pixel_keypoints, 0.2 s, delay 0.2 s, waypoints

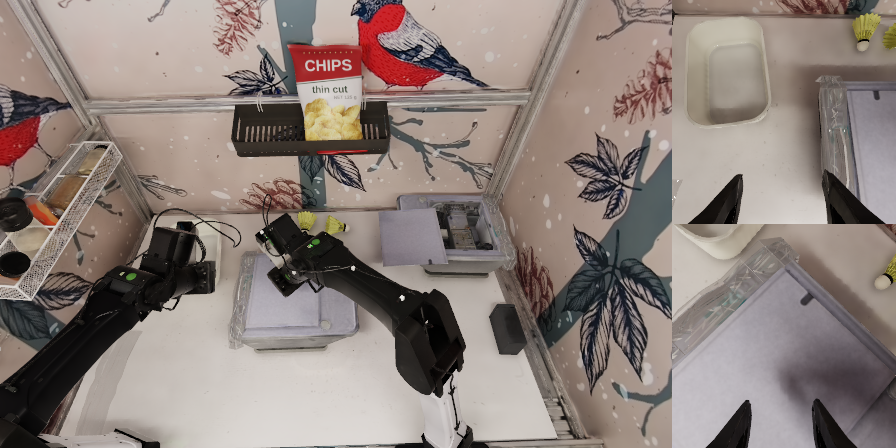R -118 127 861, -33 29 90, 69 -57 44, 41. L -309 113 817, -1 4 100, 100 -3 2, 55. Camera 900, -1 -67 -74

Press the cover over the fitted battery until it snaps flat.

R461564495437595490459569497 L342584500379574500349575500
